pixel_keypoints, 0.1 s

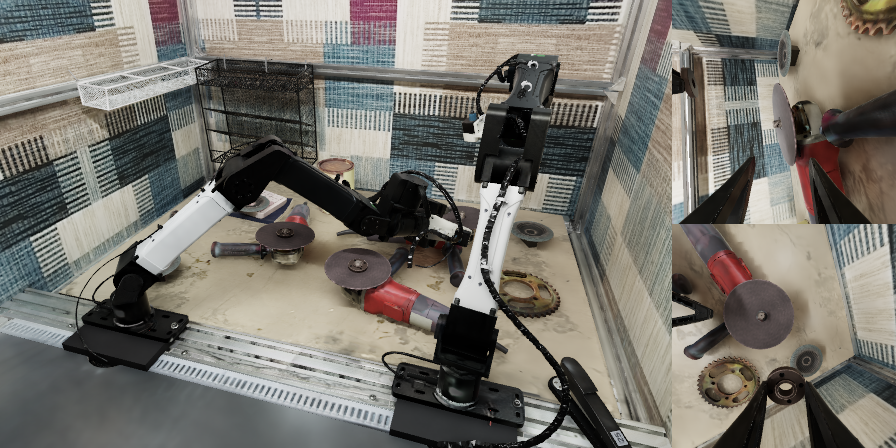R 371 -121 1009, -5 66 75, 65 -55 53, 38. L 246 -7 1035, 72 -3 69, -20 94 26, 54. Camera 600, -1 -88 -48

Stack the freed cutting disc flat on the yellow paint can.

R683355500662424510665417490 L574508511599530512609481511
